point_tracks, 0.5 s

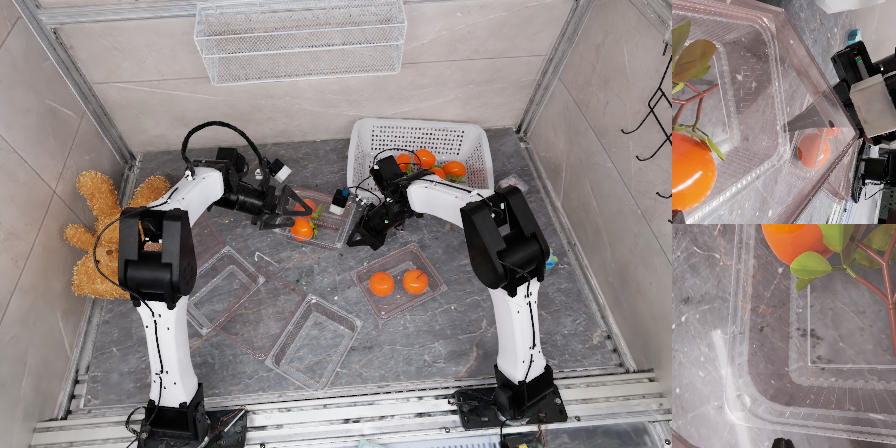R 38 43 975, -62 51 60, 27 -58 77, 0. L -88 -17 934, 88 28 39, 46 -24 -85, 92. Camera 889, -2 -55 -83
0: (387.2, 215.8, 0.903)
1: (350.9, 244.8, 0.967)
2: (352.9, 239.6, 0.983)
10: (246.0, 200.4, 0.887)
11: (307.0, 209.8, 0.886)
12: (288.1, 222.7, 0.982)

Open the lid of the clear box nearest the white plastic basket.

0: (387.3, 216.1, 0.903)
1: (351.1, 245.2, 0.967)
2: (353.1, 240.0, 0.983)
10: (242.3, 203.3, 0.882)
11: (300.6, 225.2, 0.896)
12: (280.8, 217.9, 0.992)
